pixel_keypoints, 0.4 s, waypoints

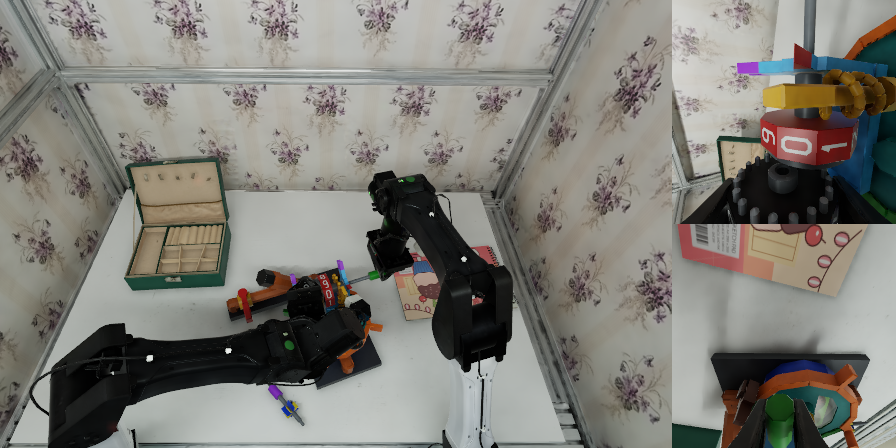R 101 105 868, -11 67 73, 35 72 -61, 18. L -54 147 800, -6 -42 91, 16 89 42, 69. Camera 867, 2 -65 -76

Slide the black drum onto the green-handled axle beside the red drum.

R557519500544566494547576506 L473667527475624513471597536
